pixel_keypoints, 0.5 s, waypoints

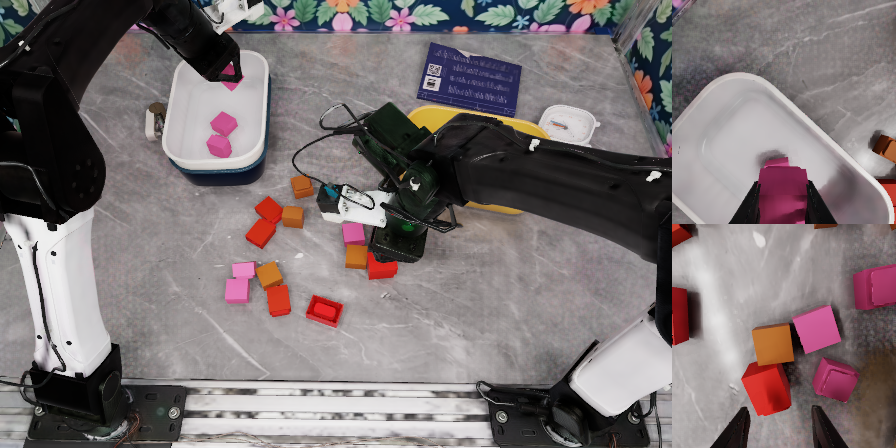R 72 27 704, -21 42 88, 24 -85 46, 44. L -168 -241 759, 28 19 94, 68 65 -33, 31. Camera 701, -1 -48 -88

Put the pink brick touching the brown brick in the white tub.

R561475504532562500536507499 L360251618406302607399294593
